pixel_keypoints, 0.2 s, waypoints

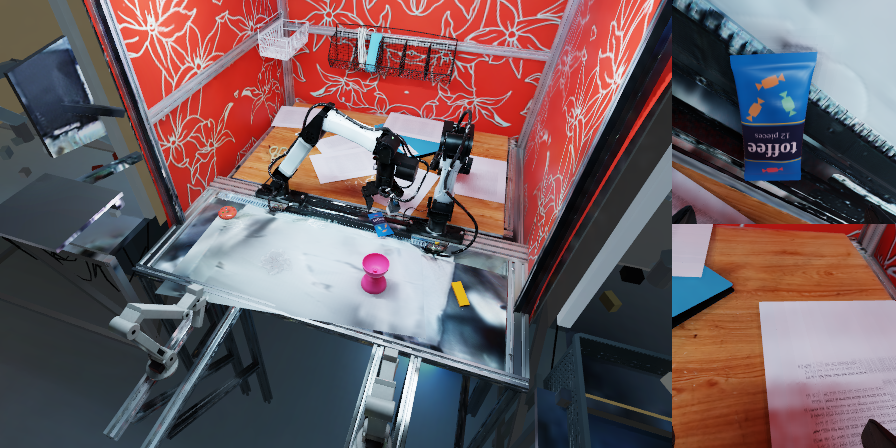R 488 -256 1650, 43 -23 88, 89 26 -37, 95. L 157 -67 1422, -3 72 69, -95 18 -23, 87. Camera 1031, 0 -72 -69

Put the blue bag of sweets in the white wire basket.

R613411500 L551446506534490507559482505
